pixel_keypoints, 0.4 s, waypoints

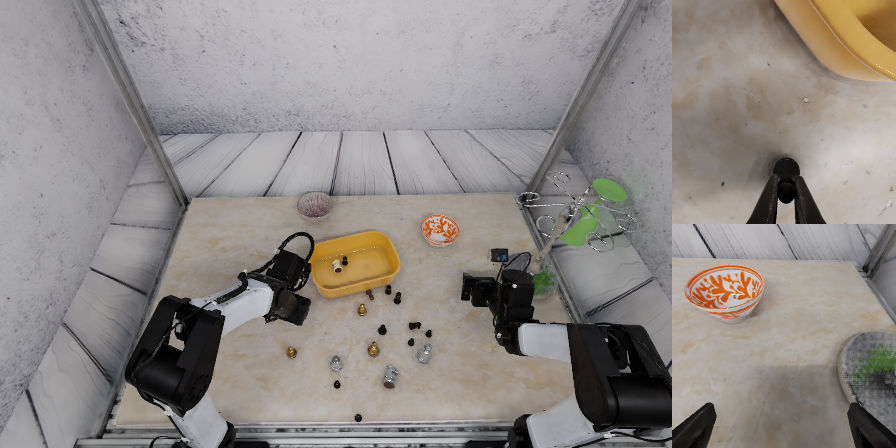R 383 137 943, 7 -35 93, 100 0 -8, 96. L -105 226 942, 13 39 91, 92 28 -25, 11. Camera 887, -1 -66 -76

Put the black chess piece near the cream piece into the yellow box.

R664617500 L464555446479580451471576450
